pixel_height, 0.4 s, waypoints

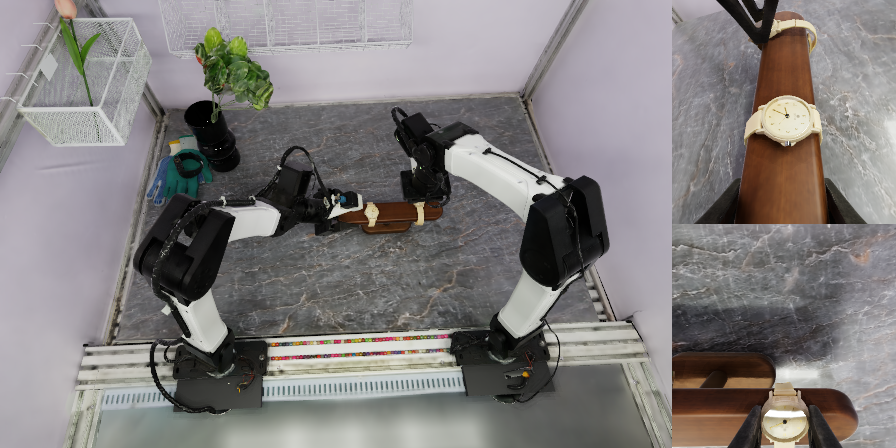R 181 738 449, 3 99 17, 100 -5 7, 32. L 21 772 421, 83 52 18, 6 24 -97, 50. Camera 841, -2 89 46, 100 2 0

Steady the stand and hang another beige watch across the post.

R407197103499503504495 L352215070500500500458
